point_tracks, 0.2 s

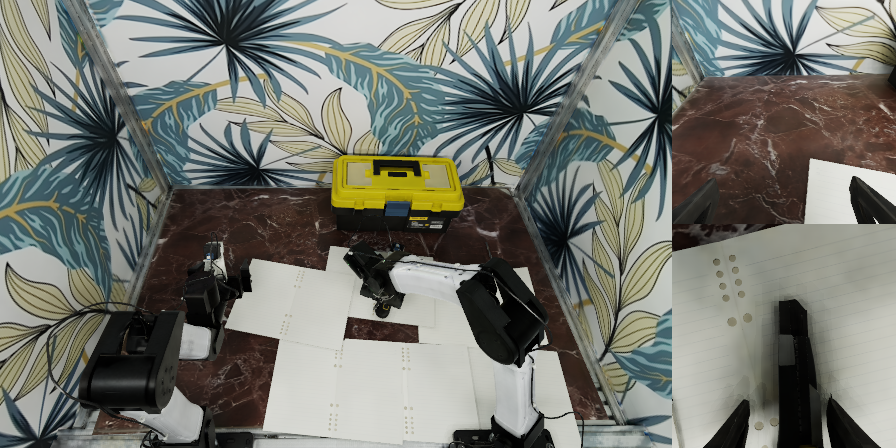R 128 175 978, 16 27 95, 92 29 -24, 57. L -270 99 932, -3 -56 83, 100 -1 3, 95. Camera 897, 1 -62 -78
0: (383.3, 286.7, 0.864)
1: (371.2, 286.7, 0.988)
2: (399.7, 296.8, 0.969)
10: (214.6, 299.1, 0.832)
11: (249.7, 263.8, 0.934)
12: (202.7, 264.2, 0.930)

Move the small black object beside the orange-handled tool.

0: (384.8, 287.3, 0.874)
1: (373.1, 287.3, 0.996)
2: (399.6, 296.7, 0.980)
